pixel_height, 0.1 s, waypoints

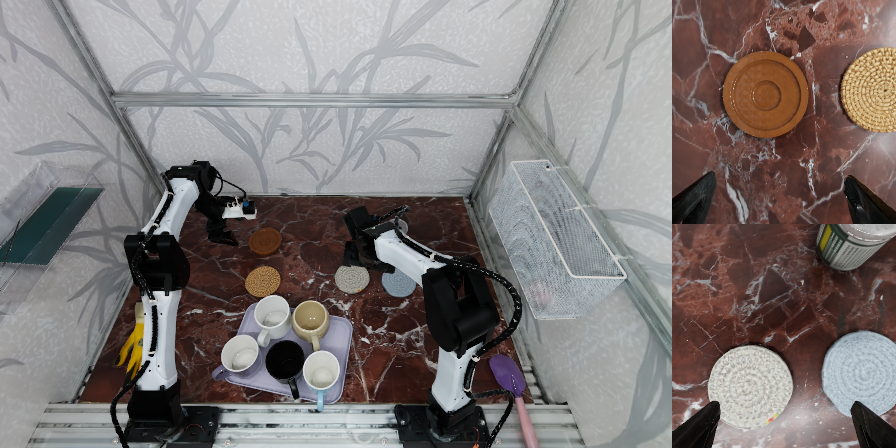R 98 785 517, 8 92 39, 98 0 -19, 93. L -303 774 623, 38 92 6, 4 5 -100, 93. Camera 877, 0 77 64, 100 0 0

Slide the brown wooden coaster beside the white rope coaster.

R369262091500500500500 L237234068494490496501
